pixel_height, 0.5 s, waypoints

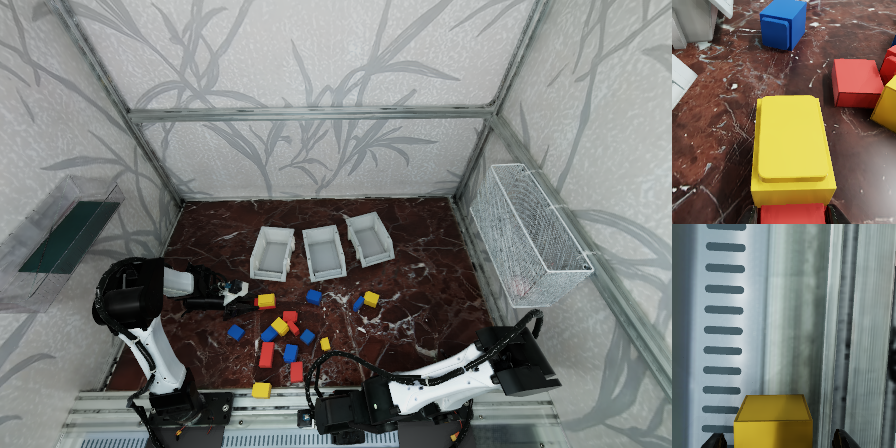R -9 847 75, -38 92 -3, -7 1 100, 50. L -262 867 387, 91 40 11, 12 0 -99, 31. Camera 886, -1 78 63, 100 1 0

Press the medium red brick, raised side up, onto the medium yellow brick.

R335422031500499499501 L255303019500500500469
